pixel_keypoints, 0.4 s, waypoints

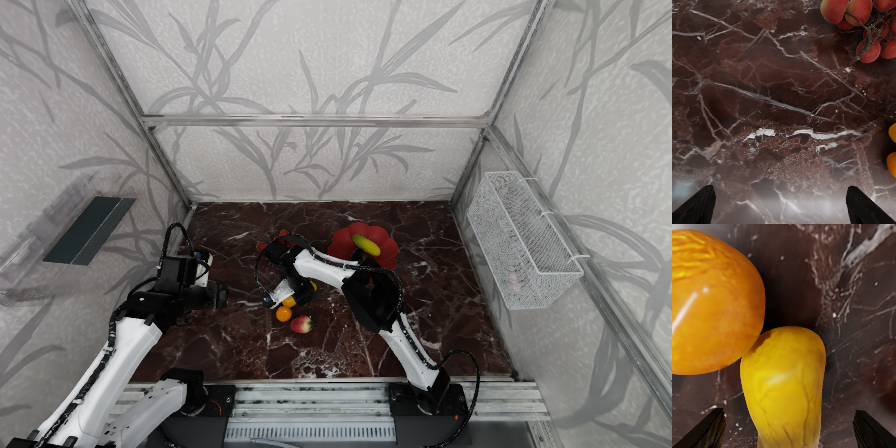R -124 225 930, -8 56 83, -58 -70 42, 83. L -347 188 783, -1 11 99, 100 1 1, 84. Camera 888, 1 -65 -76

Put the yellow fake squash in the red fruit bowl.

R461581509473623504455583510 L354611500396601500355601500
